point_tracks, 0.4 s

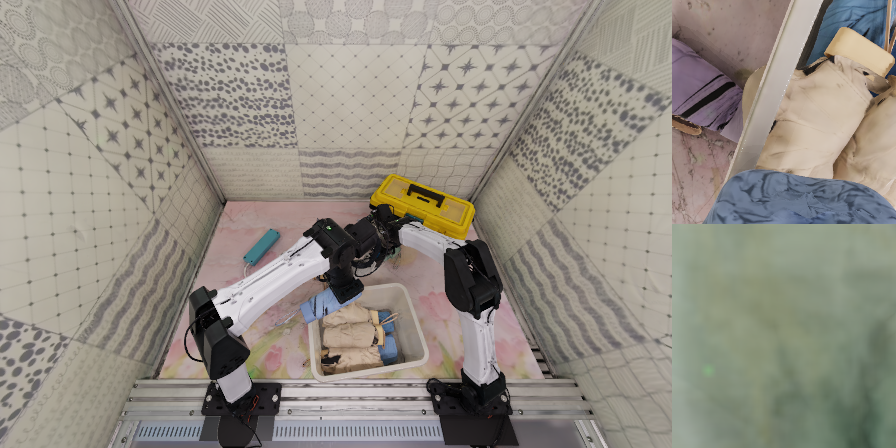R 187 83 928, 6 26 96, 81 -57 10, 70. L 24 181 630, 13 63 77, 50 63 -60, 41. Camera 800, 1 -63 -77
0: (388.6, 239.1, 0.812)
1: (374.7, 251.8, 0.923)
2: (392.9, 238.5, 0.932)
10: (339.7, 270.7, 0.538)
11: (351.3, 301.8, 0.612)
12: (339.3, 283.4, 0.648)

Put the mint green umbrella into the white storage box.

0: (388.2, 240.1, 0.809)
1: (378.1, 250.6, 0.920)
2: (387.8, 243.1, 0.927)
10: (374.8, 310.2, 0.488)
11: (379.3, 335.9, 0.566)
12: (376.9, 327.4, 0.580)
